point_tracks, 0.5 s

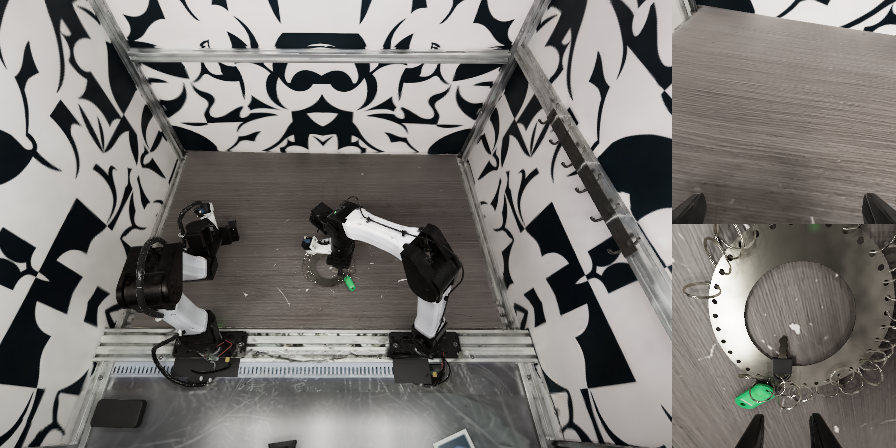R 15 118 976, -1 54 84, 24 -81 53, 28. L -388 -3 1061, -7 -53 85, 99 -13 0, 93. Camera 964, 2 -53 -85
0: (341.7, 243.2, 0.875)
1: (338.9, 269.3, 0.963)
2: (342.6, 255.7, 0.988)
10: (210.2, 244.1, 0.959)
11: (236.5, 221.1, 1.061)
12: (203.0, 225.4, 1.061)

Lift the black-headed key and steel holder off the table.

0: (341.9, 252.4, 0.911)
1: (339.0, 276.6, 0.999)
2: (343.3, 263.5, 1.024)
